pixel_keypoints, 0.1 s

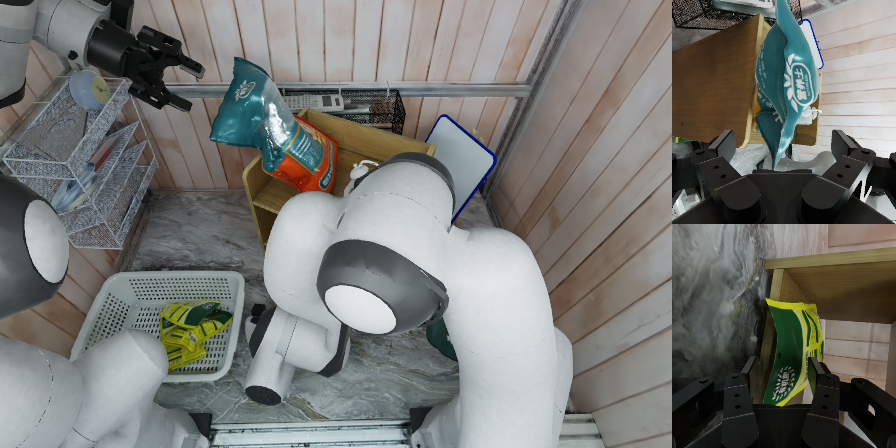R -95 171 949, 12 -44 89, 5 -89 -45, 44. L -254 -238 641, 84 35 43, 54 -39 -75, 85. Camera 890, 0 -63 -78

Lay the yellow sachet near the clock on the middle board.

R454648501464610496464587497 L286246500
